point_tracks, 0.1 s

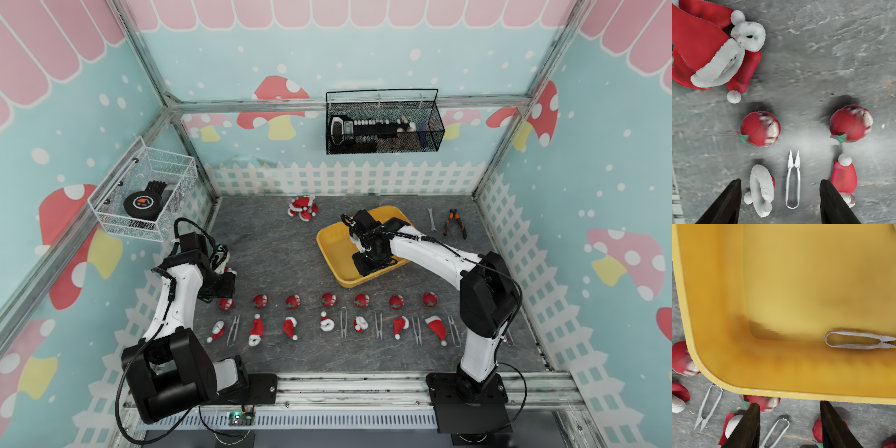R 94 137 871, -12 47 87, 89 -34 31, 39. L -331 199 819, 0 45 89, 100 -1 1, 50. Camera 884, 0 -63 -78
0: (375.3, 253.3, 0.766)
1: (357.9, 271.5, 0.862)
2: (373.9, 264.2, 0.880)
10: (206.7, 280.4, 0.712)
11: (235.4, 291.4, 0.819)
12: (211.5, 291.6, 0.818)

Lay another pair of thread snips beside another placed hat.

0: (381.5, 241.0, 0.789)
1: (363.2, 262.8, 0.878)
2: (376.6, 252.9, 0.904)
10: (206.9, 280.5, 0.712)
11: (235.6, 291.4, 0.819)
12: (211.6, 291.6, 0.818)
